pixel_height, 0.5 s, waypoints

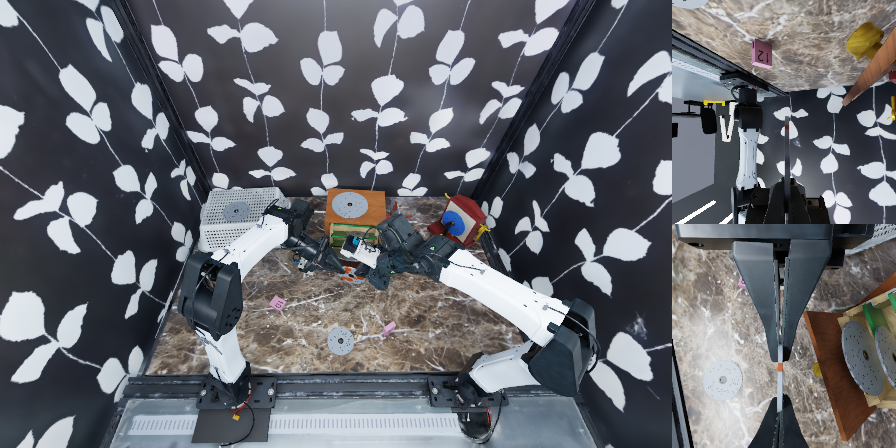R 69 641 367, -60 77 21, 33 0 94, 3. L 21 653 383, 82 50 -29, 33 0 94, 3. Camera 856, 1 77 64, 100 -1 0

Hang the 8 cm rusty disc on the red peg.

R361273214499501499497 L333268210502504500516
